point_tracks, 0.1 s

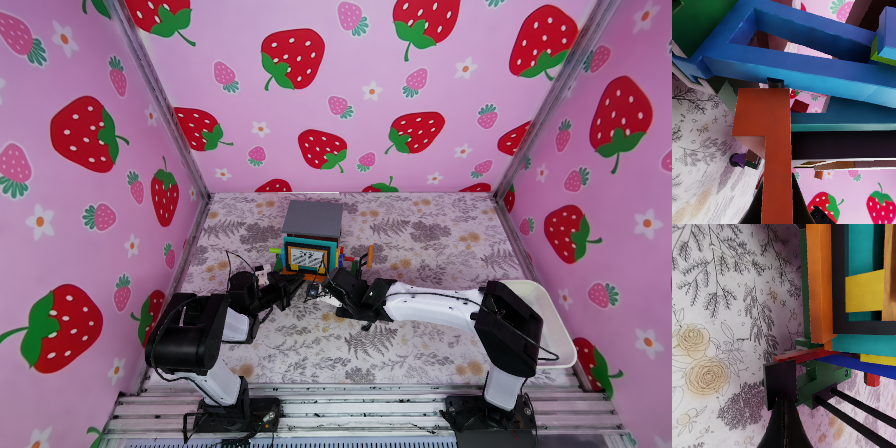R 22 193 873, -21 5 98, 19 -98 9, 0. L -102 158 895, 75 -33 58, 4 -84 -53, 8. Camera 885, -1 -64 -77
0: (355.2, 300.7, 0.756)
1: (343.2, 296.1, 0.872)
2: (344.5, 289.1, 0.874)
10: (264.2, 298.2, 0.825)
11: (300.6, 275.0, 0.887)
12: (300.9, 282.3, 0.902)

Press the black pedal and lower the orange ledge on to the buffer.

0: (355.9, 295.6, 0.731)
1: (342.5, 290.8, 0.847)
2: (344.0, 283.5, 0.848)
10: (264.2, 298.2, 0.825)
11: (300.7, 276.0, 0.889)
12: (300.8, 281.3, 0.900)
